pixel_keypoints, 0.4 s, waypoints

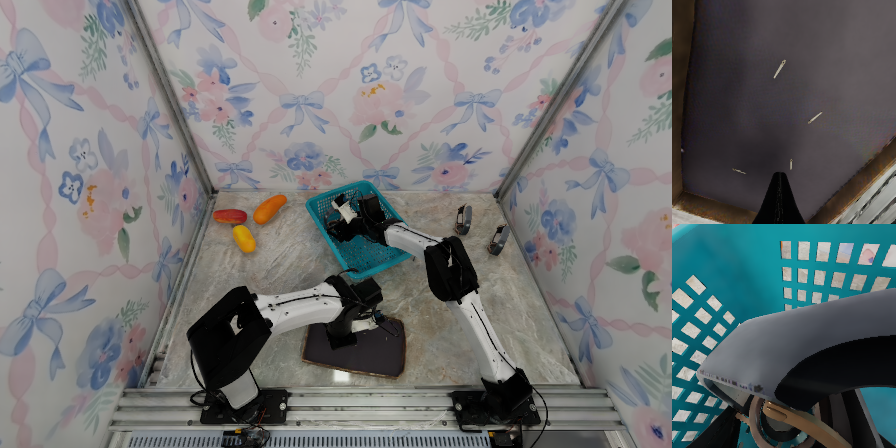R 0 7 1081, -71 0 71, 61 -50 61, 67. L 7 302 813, -2 61 79, 24 77 -59, 0. Camera 871, 2 -63 -77

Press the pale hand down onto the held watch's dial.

R528502521497503529511488516 L503647498502677495501666496
